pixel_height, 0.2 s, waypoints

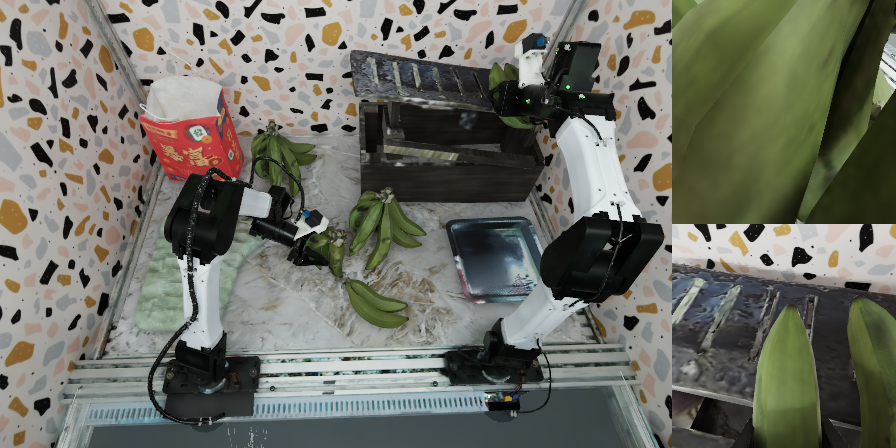R 355 496 676, -22 49 85, 98 11 18, 35. L -19 800 454, 90 33 -28, -25 -15 -96, 61. Camera 851, 0 83 56, 100 0 0

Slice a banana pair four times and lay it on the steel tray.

R516070377512499503493 L328253051500500500494
